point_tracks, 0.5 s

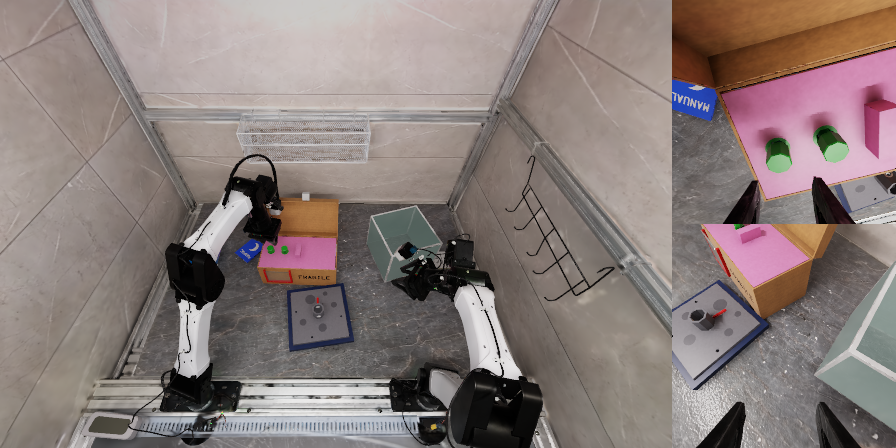R 186 150 798, -62 6 79, 61 -60 52, 50. L -219 55 916, 7 60 80, 97 16 -20, 36. Camera 905, 1 -65 -76
0: (438.4, 280.4, 0.704)
1: (394.5, 284.9, 0.780)
2: (406.3, 268.1, 0.817)
10: (258.9, 218.2, 0.821)
11: (277.3, 242.2, 0.911)
12: (261.7, 239.3, 0.922)

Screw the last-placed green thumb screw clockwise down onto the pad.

0: (438.3, 280.5, 0.704)
1: (394.5, 285.0, 0.780)
2: (406.3, 268.2, 0.817)
10: (263.5, 223.9, 0.853)
11: (277.7, 249.0, 0.938)
12: (263.0, 244.5, 0.950)
